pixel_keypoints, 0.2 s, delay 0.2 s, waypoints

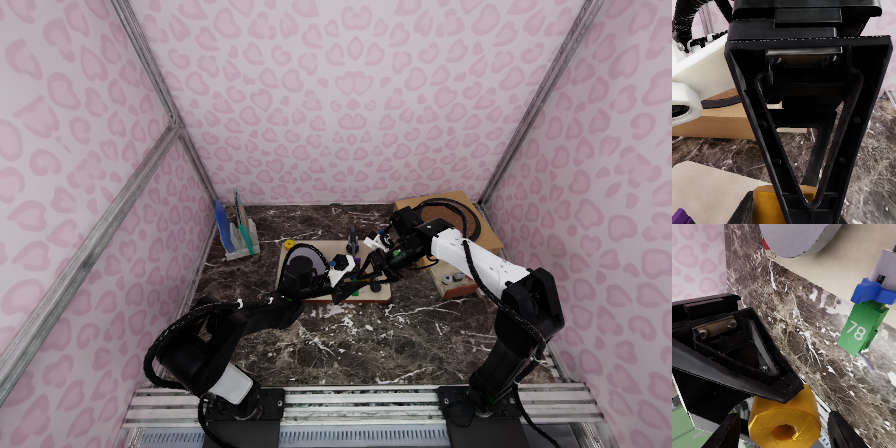R 84 151 775, -75 56 34, 60 38 70, 53. L 69 151 783, 95 -12 27, 27 74 -62, 36. Camera 888, -1 -65 -76

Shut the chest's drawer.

R580537486535566481550578490 L482585507525579527518562520
